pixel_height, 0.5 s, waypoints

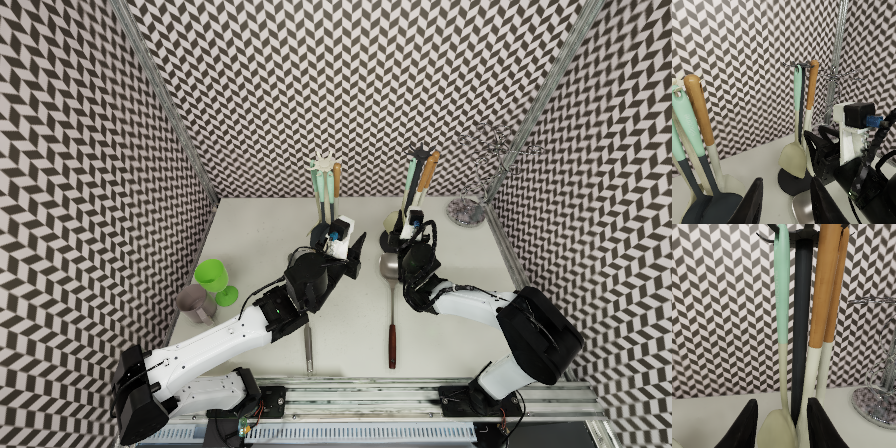R 191 610 525, 10 -12 99, 99 0 -10, 32. L 36 523 394, 52 1 86, 86 1 -52, 34. Camera 883, -1 78 63, 100 2 0

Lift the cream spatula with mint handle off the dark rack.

R403210239494500500487 L356235360500501501500
